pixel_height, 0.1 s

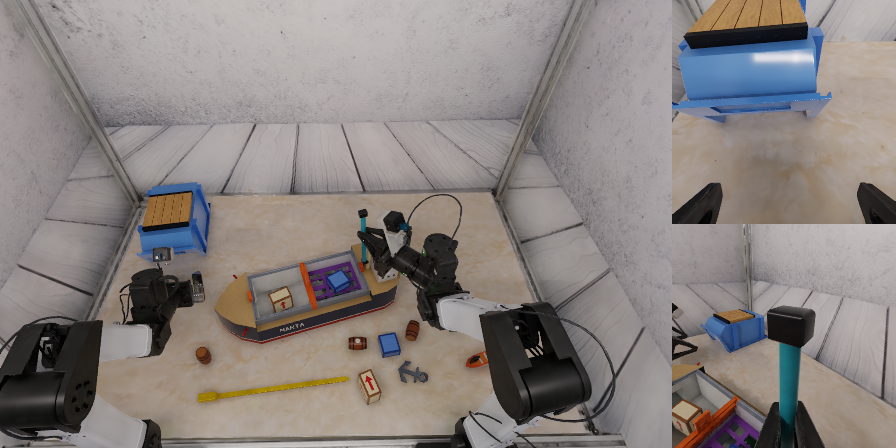R 59 642 538, -75 1 66, 66 -6 75, 11. L -394 788 522, -13 46 88, 99 6 12, 92. Camera 865, 0 75 66, 100 1 0

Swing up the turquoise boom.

R365235220498503502499 L178277078
